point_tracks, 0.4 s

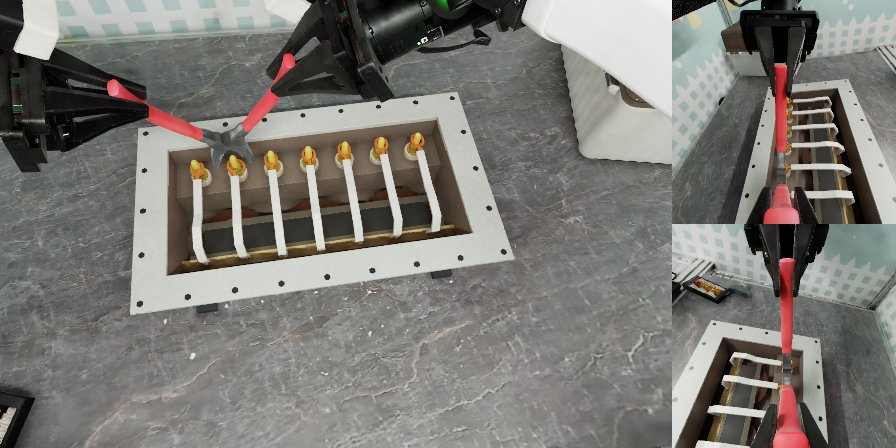R -49 -137 406, -89 32 33, -25 -94 24, 15. L -182 -109 386, 90 -11 43, 23 94 -24, 15. Camera 565, 1 -42 -91
0: (405.0, 15.5, 0.366)
1: (287.7, 93.4, 0.402)
2: (279.5, 61.0, 0.410)
10: (-41.4, 100.2, 0.335)
11: (132.7, 118.8, 0.382)
12: (128.0, 84.0, 0.391)

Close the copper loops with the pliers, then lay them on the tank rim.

0: (403.0, 24.7, 0.374)
1: (287.1, 93.9, 0.413)
2: (282.5, 75.7, 0.418)
10: (-26.7, 110.6, 0.348)
11: (139.2, 120.1, 0.398)
12: (136.3, 101.0, 0.403)
